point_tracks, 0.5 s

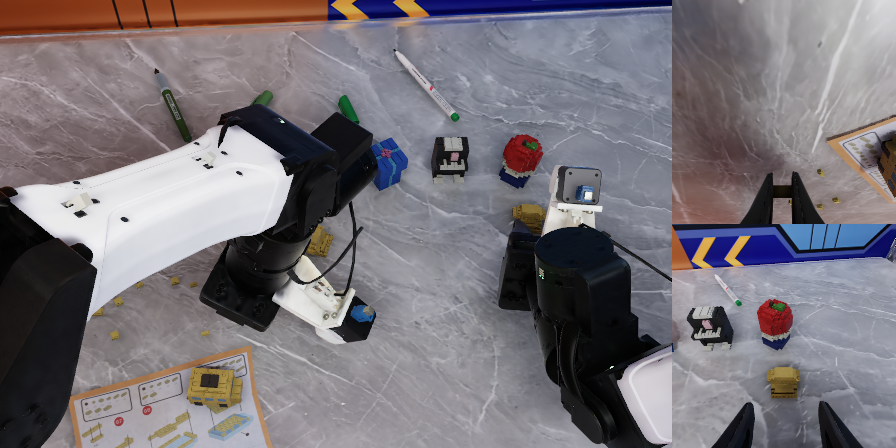R 209 10 774, 6 -53 84, 100 7 -3, 46. L -93 75 749, -28 45 85, -37 77 -52, 14. Camera 703, 2 -54 -84
0: (565.4, 307.5, 0.673)
1: (510.0, 231.2, 0.775)
2: (575.6, 235.8, 0.773)
10: (265.7, 248.9, 0.647)
11: (233.8, 314.9, 0.740)
12: (249.0, 286.4, 0.758)

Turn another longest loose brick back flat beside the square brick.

0: (565.4, 307.7, 0.673)
1: (509.7, 231.4, 0.775)
2: (576.0, 236.0, 0.773)
10: (268.0, 256.6, 0.664)
11: (230.6, 314.8, 0.758)
12: (243.6, 290.3, 0.773)
